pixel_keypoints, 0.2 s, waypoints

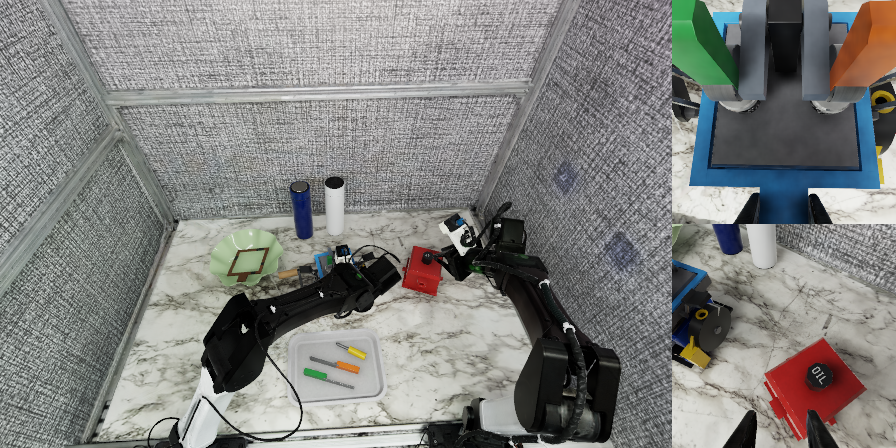R 275 80 846, -49 -5 87, 79 -45 41, 29. L 22 173 876, -16 8 98, 97 -18 17, 27. Camera 885, -1 -68 -73

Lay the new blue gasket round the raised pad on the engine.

R637557524596548534615536528 L518604495519592497497600494
